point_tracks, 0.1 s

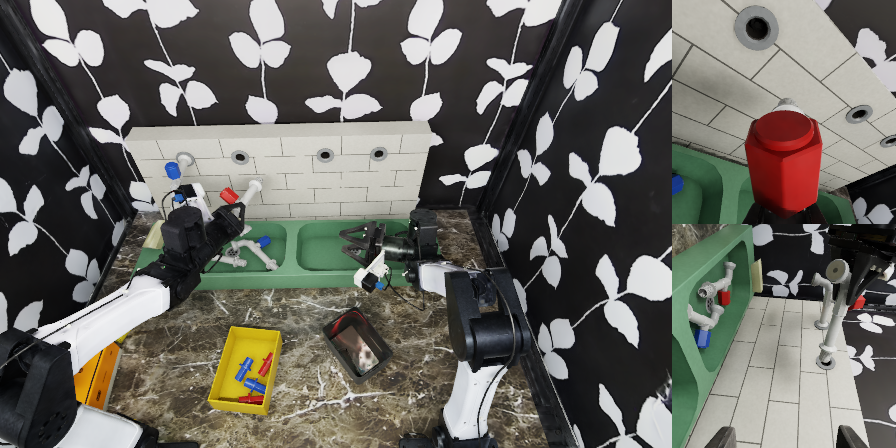R 24 43 873, -97 -12 22, -9 -64 -76, 56. L -223 -32 838, 29 -56 77, 72 -41 -57, 21. Camera 889, 0 -67 -74
0: (397.5, 249.4, 0.847)
1: (347.4, 251.8, 0.902)
2: (345.2, 232.3, 0.844)
10: (207.9, 241.6, 0.745)
11: (242.7, 205.8, 0.827)
12: (232.4, 213.6, 0.850)

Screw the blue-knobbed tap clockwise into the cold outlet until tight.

0: (400.5, 254.2, 0.842)
1: (348.2, 253.2, 0.888)
2: (348.3, 240.4, 0.819)
10: (210.9, 237.5, 0.753)
11: (231.0, 198.4, 0.836)
12: (226.4, 203.1, 0.847)
